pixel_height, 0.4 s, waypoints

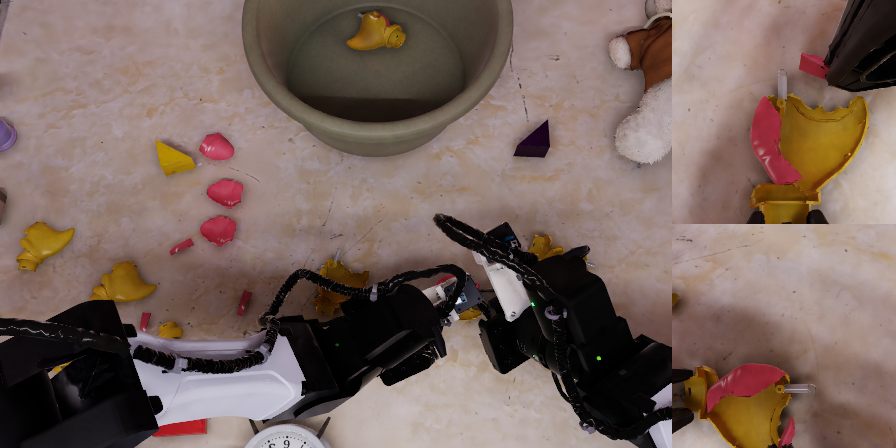R 139 798 239, -40 73 55, 85 8 52, 4. L 62 818 234, 46 73 51, 49 27 -83, 22. Camera 850, -4 92 39, 100 4 0

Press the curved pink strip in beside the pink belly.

R483303045497488504496 L417311032500500500495
